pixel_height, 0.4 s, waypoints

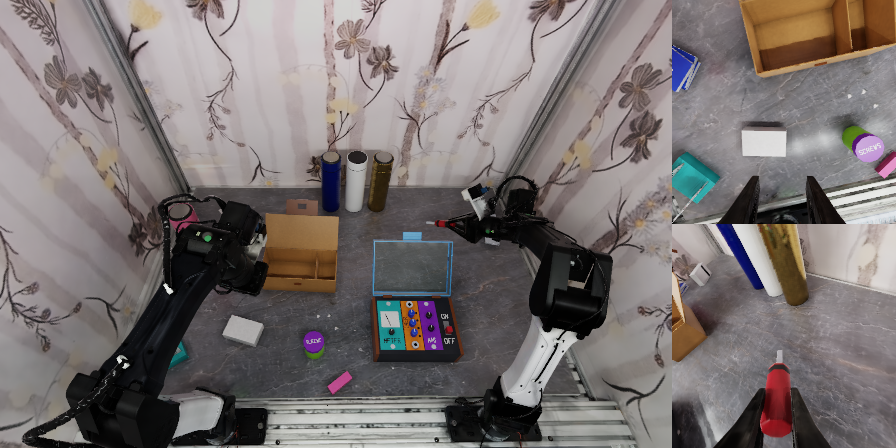R 343 744 602, -72 48 50, 68 31 67, 20. L -181 671 364, 6 97 24, 97 0 -25, 35. Camera 882, 1 78 62, 100 -1 0

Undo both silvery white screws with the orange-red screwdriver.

R435233046537511492488 L251284211
